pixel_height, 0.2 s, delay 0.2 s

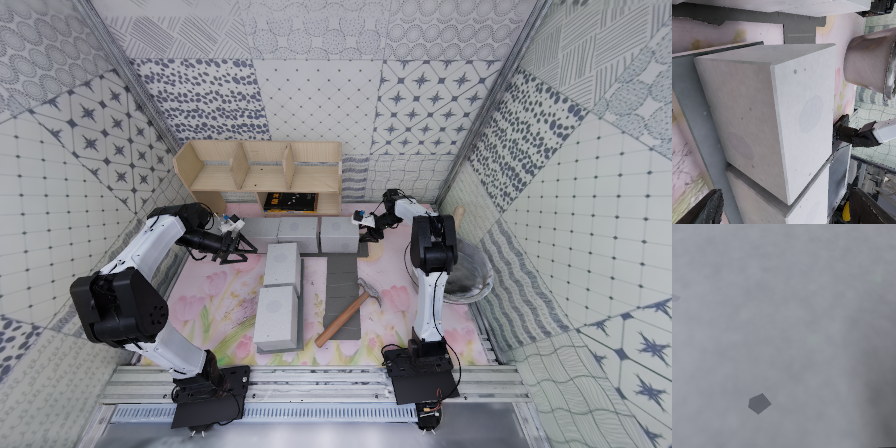R 105 733 540, -68 74 4, 1 -5 100, 56. L -278 602 362, 76 65 4, 65 -76 -5, 70. Camera 804, 0 78 63, 100 0 0

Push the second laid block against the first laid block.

R354232080501497501499 L248255202500500500500
